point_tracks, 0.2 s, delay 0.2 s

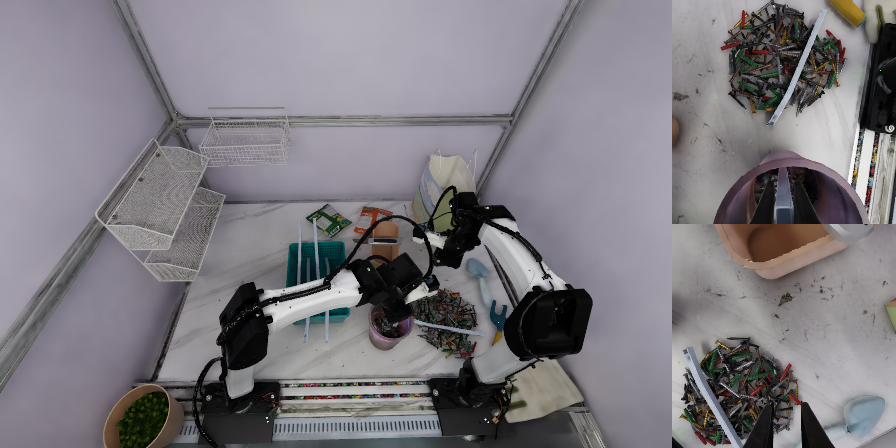R 303 108 825, -19 50 84, 49 -70 52, 19. L 183 225 735, 51 49 71, 22 72 -65, 9. Camera 877, 0 -65 -76
0: (460.2, 242.2, 0.724)
1: (435.4, 265.1, 0.815)
2: (439.2, 255.1, 0.835)
10: (387.9, 294.9, 0.649)
11: (406.8, 313.7, 0.725)
12: (402.6, 303.5, 0.744)

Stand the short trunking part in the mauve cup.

0: (460.1, 242.1, 0.724)
1: (435.3, 265.3, 0.814)
2: (439.3, 254.9, 0.835)
10: (387.9, 294.9, 0.650)
11: (408.0, 316.4, 0.720)
12: (401.5, 301.0, 0.750)
